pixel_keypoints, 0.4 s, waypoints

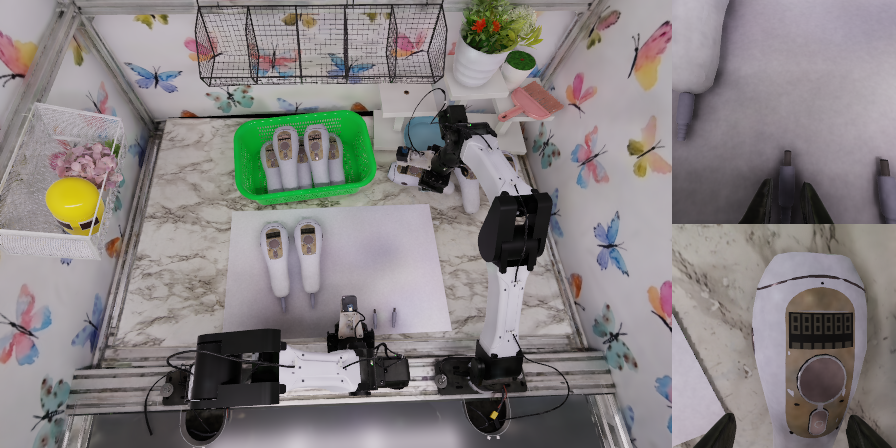R 249 -130 995, -19 24 95, 29 -91 28, 69. L 28 233 851, -6 -34 94, 100 -5 5, 21. Camera 894, 2 -44 -90

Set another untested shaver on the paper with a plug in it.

R610407522586452521594406519 L517697520521646518501647517
